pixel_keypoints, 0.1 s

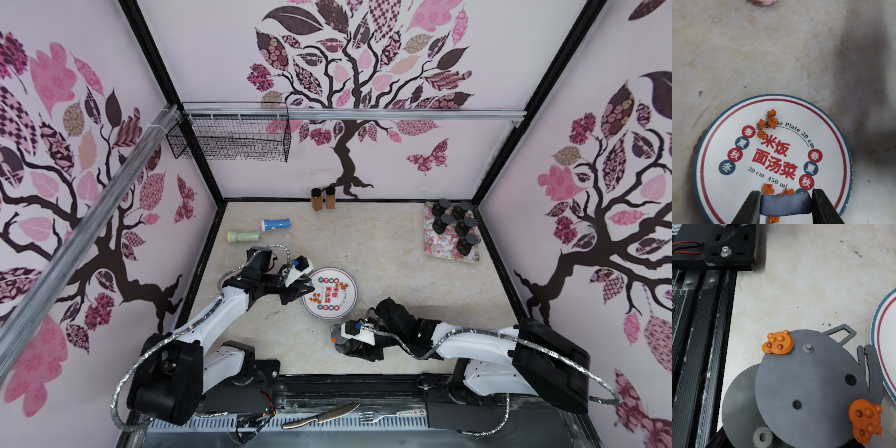R 41 346 785, -80 38 46, 2 -76 65, 55. L -85 188 838, 80 15 58, 33 70 -64, 29. Camera 903, 1 -63 -78

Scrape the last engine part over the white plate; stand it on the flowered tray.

R549643525512660543513643508 L437589500474595511472587489
